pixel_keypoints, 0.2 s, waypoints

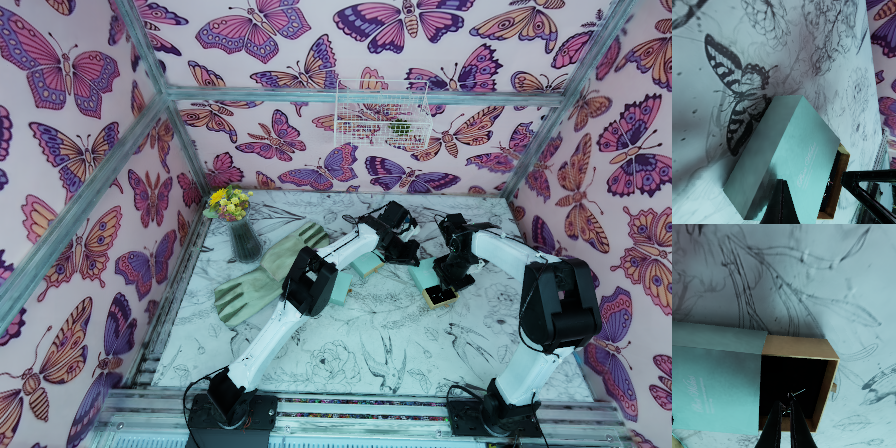R 317 181 898, -1 64 77, 42 70 -58, 9. L 250 123 957, 72 52 46, 59 -10 -80, 0. Camera 861, 1 -64 -77

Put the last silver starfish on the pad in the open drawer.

R620564515605592511609600517 L556533504582561506577561505
